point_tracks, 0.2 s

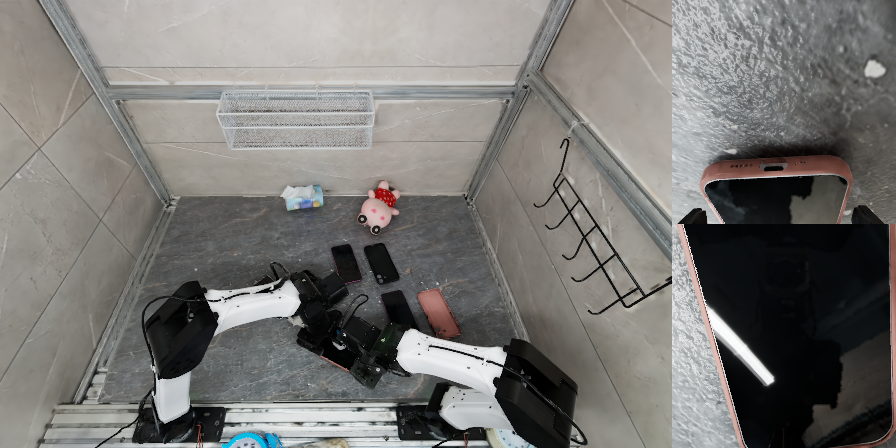R 75 370 815, -13 55 83, 61 -61 51, 0. L -27 309 850, 21 71 68, 50 -67 55, 72. Camera 888, 0 -64 -77
0: (376.5, 359.1, 0.716)
1: (363.2, 371.7, 0.810)
2: (367.6, 365.1, 0.820)
10: (314.6, 316.9, 0.769)
11: (334.6, 325.2, 0.876)
12: (316.7, 355.3, 0.825)

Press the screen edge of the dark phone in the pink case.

0: (381.2, 363.8, 0.720)
1: (371.8, 378.6, 0.812)
2: (376.1, 371.9, 0.821)
10: (315.3, 319.2, 0.783)
11: (333.6, 328.5, 0.889)
12: (315.8, 357.5, 0.837)
